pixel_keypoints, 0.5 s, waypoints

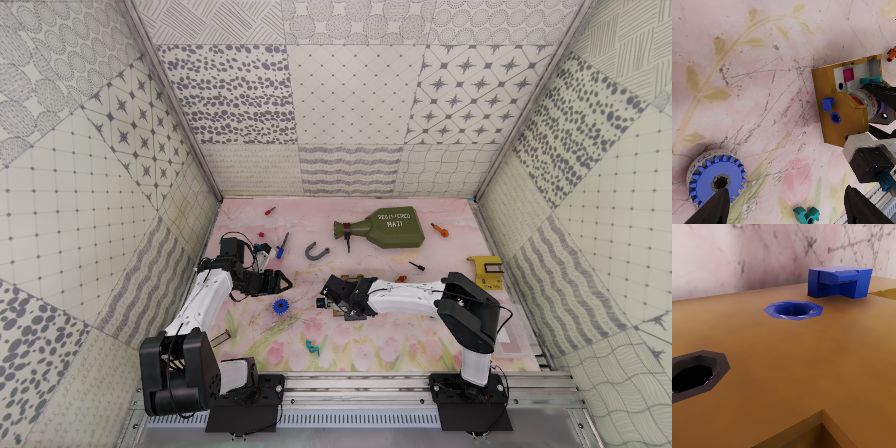R 59 246 892, 3 18 98, -4 -98 18, 68. L -169 189 822, 59 30 75, 81 -23 -55, 68. Camera 882, 0 -63 -77

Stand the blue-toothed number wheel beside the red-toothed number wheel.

R518617498516634498514588499 L412585500456591497434595503
